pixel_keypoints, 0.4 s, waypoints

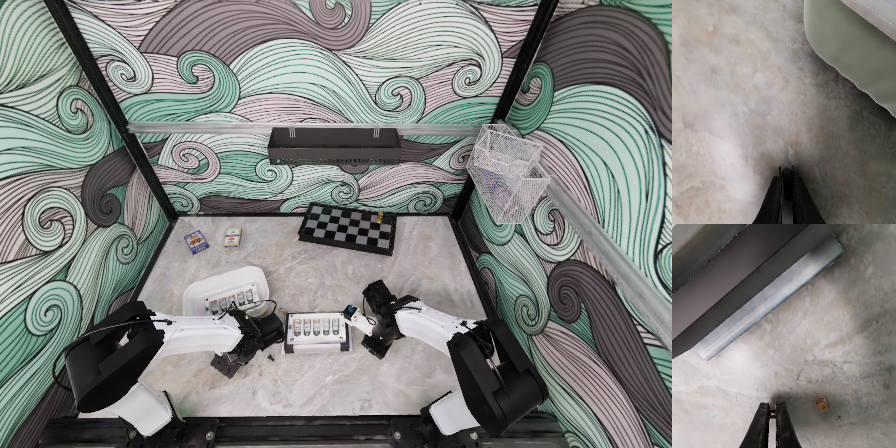R 101 340 833, -19 61 77, 58 -56 59, 6. L -297 359 812, -48 42 77, 45 -63 63, 8. Camera 854, 1 -69 -72

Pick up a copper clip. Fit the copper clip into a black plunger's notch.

R545598464523643434527641430 L395685424405667456398674471
